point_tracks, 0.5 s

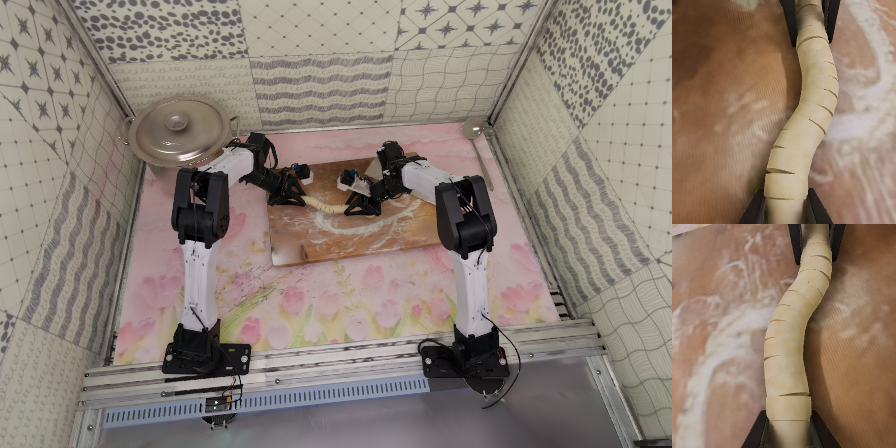R 36 -44 1082, -76 39 52, 2 -78 62, 24. L -99 -71 1093, 73 40 55, -6 84 -53, 23. Camera 944, 2 -51 -86
0: (383.6, 190.2, 1.020)
1: (348.8, 214.4, 1.068)
2: (348.8, 202.9, 1.096)
10: (267.0, 179.9, 1.027)
11: (300.9, 205.5, 1.081)
12: (302.5, 193.3, 1.104)

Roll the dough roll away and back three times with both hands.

0: (383.5, 181.7, 1.031)
1: (348.7, 203.7, 1.086)
2: (348.8, 191.9, 1.109)
10: (266.5, 175.7, 1.034)
11: (301.0, 200.1, 1.089)
12: (302.4, 188.2, 1.111)
